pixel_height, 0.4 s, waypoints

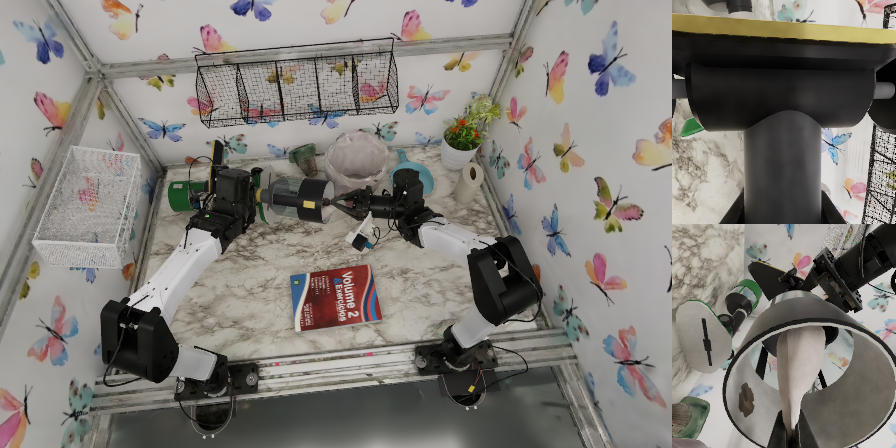R -12 722 533, -97 12 21, -16 -96 -21, 6. L -251 722 569, -11 56 82, 5 -83 56, 36. Camera 970, -2 84 55, 100 2 0

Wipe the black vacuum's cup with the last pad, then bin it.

R336207240502504498494 L245192250501499498464
